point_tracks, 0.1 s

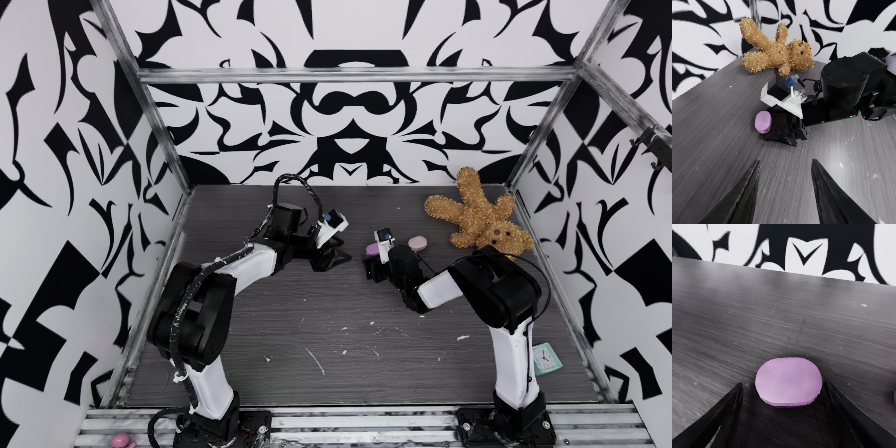R 121 91 1024, -33 -34 88, 93 -28 24, 80. L 18 68 884, 84 10 53, 34 66 -67, 54. Camera 879, 1 -62 -78
0: (396.2, 273.3, 0.918)
1: (361.4, 259.7, 1.012)
2: (391.6, 249.5, 1.036)
10: (301.1, 247.3, 0.820)
11: (348.1, 260.9, 0.859)
12: (337.8, 240.3, 0.909)

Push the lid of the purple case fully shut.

0: (396.2, 272.7, 0.928)
1: (361.5, 260.0, 1.022)
2: (391.4, 249.3, 1.046)
10: (301.1, 247.3, 0.820)
11: (348.2, 261.0, 0.859)
12: (337.8, 240.3, 0.909)
